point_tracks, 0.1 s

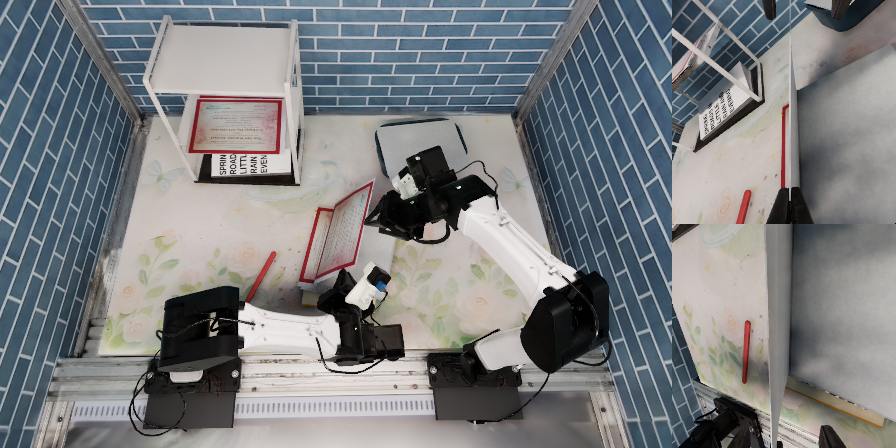R 88 2 873, -62 24 75, 76 43 49, 38. L 17 109 870, -4 -68 74, 78 44 45, 2. Camera 963, 2 -46 -89
0: (420.0, 210.0, 0.784)
1: (367.1, 219.2, 0.859)
2: (386.3, 230.7, 0.887)
10: (347.5, 323.2, 0.782)
11: (347.8, 277.1, 0.875)
12: (339.9, 273.2, 0.865)

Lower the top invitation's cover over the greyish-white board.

0: (417.4, 208.2, 0.773)
1: (365.4, 218.3, 0.853)
2: (385.5, 230.4, 0.878)
10: (347.5, 323.3, 0.782)
11: (347.5, 277.0, 0.875)
12: (340.3, 273.4, 0.866)
